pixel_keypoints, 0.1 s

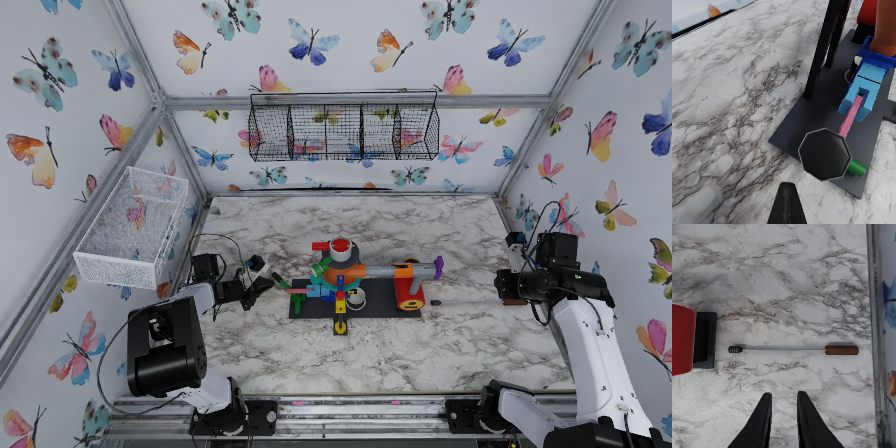R 405 143 759, 0 15 99, 100 -1 0, 22. L -187 172 889, 74 -3 67, 52 65 -55, 0. Camera 881, 0 -63 -77

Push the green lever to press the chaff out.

R695595507657594505674593505 L394601500
